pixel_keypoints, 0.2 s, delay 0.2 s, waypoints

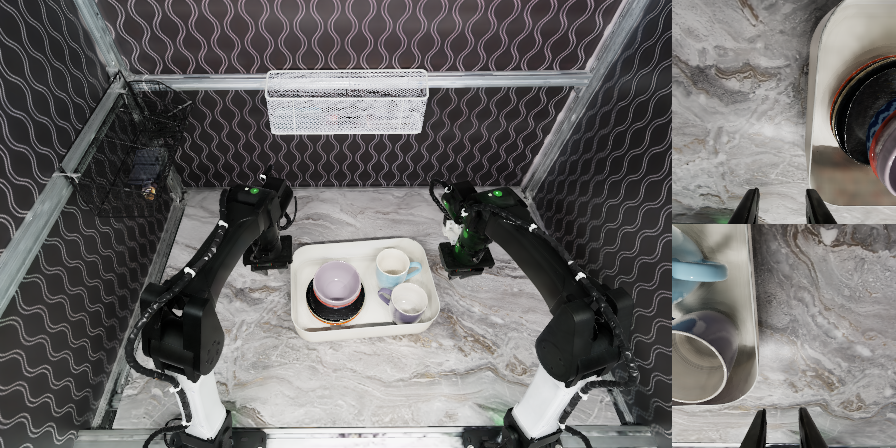R 273 114 835, 1 60 80, 100 -8 5, 20. L -144 105 843, -1 60 80, 100 -6 5, 31. Camera 894, 0 -62 -78

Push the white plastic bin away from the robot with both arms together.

done
